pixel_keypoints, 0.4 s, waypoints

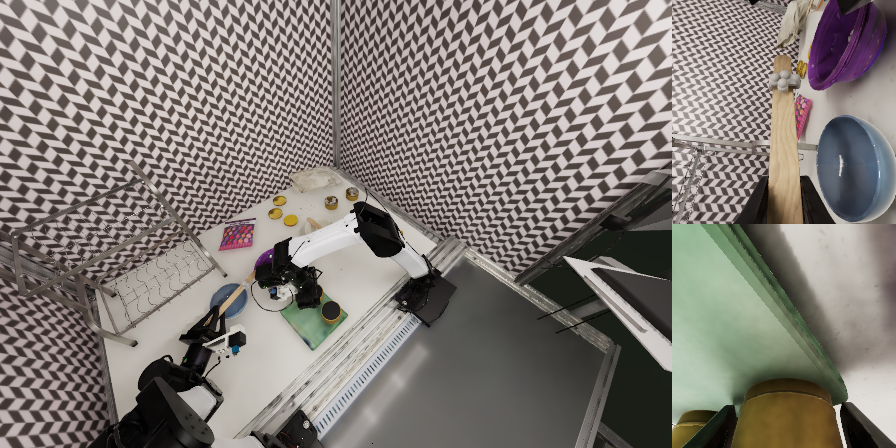R -75 234 744, 23 61 76, -18 -74 65, 77. L -332 248 627, 7 -71 70, 25 70 67, 19. Camera 765, 0 -64 -77

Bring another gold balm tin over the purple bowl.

R468549470483600469478556480 L361704500385634489380629510
